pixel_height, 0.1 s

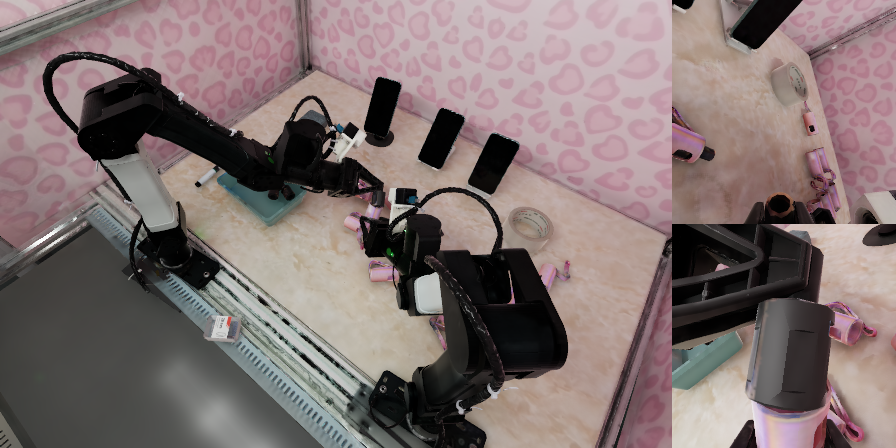R 78 646 469, -43 31 85, 87 41 28, 31. L 85 585 517, 95 32 4, 29 -81 -50, 13. Camera 733, 0 81 58, 100 0 0

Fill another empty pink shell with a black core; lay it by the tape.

R372220090502499500469 L371189132504501500487
